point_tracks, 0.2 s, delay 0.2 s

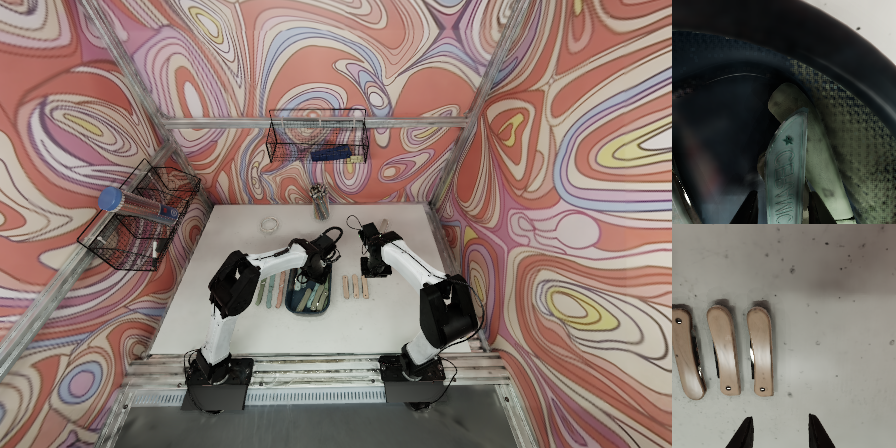R 135 185 867, 1 53 85, 100 -2 0, 31. L -64 222 947, 12 55 82, 91 26 -31, 28. Camera 896, -1 -64 -77
0: (377.3, 261.5, 0.766)
1: (365.9, 274.6, 0.867)
2: (379.7, 274.3, 0.867)
10: (314.2, 267.3, 0.849)
11: (325.4, 281.3, 0.940)
12: (314.8, 277.3, 0.955)

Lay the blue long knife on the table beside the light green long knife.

0: (377.4, 261.6, 0.765)
1: (365.9, 274.6, 0.867)
2: (379.7, 274.3, 0.867)
10: (314.4, 267.1, 0.847)
11: (322.4, 280.2, 0.943)
12: (317.9, 278.5, 0.949)
